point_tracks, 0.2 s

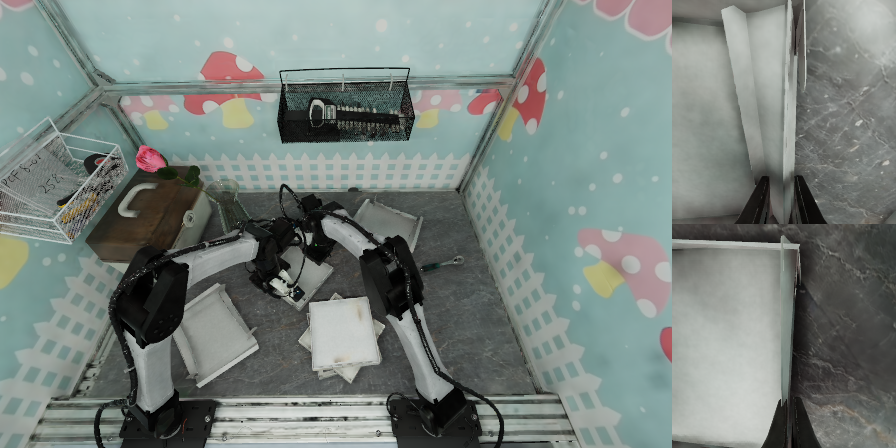R -59 106 895, -16 53 83, 56 -65 52, 3. L -182 186 837, 0 62 78, -60 62 -50, 15. Camera 796, 0 -62 -78
0: (322.1, 239.1, 0.795)
1: (315.5, 259.7, 0.889)
2: (319.7, 254.7, 0.901)
10: (267.5, 266.1, 0.743)
11: (270.8, 290.8, 0.828)
12: (279.2, 282.1, 0.846)

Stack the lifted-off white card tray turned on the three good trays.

0: (322.3, 239.1, 0.795)
1: (315.9, 259.5, 0.889)
2: (319.5, 255.0, 0.900)
10: (267.3, 267.5, 0.746)
11: (271.5, 291.1, 0.833)
12: (277.8, 284.7, 0.846)
